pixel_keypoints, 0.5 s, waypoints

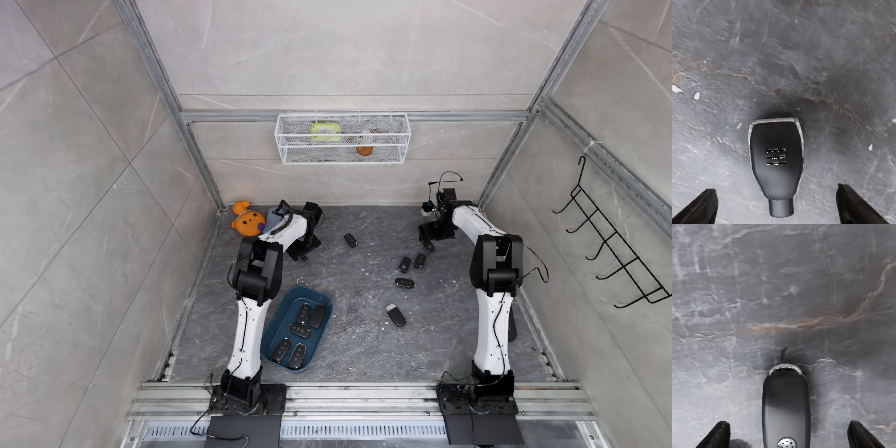R 362 52 1060, -7 40 92, 97 -18 15, 69. L -129 107 1029, -16 49 86, 77 -48 42, 69. Camera 887, 0 -65 -76

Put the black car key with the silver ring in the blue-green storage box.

R606503501584524501602518499 L467524523471535520455552522
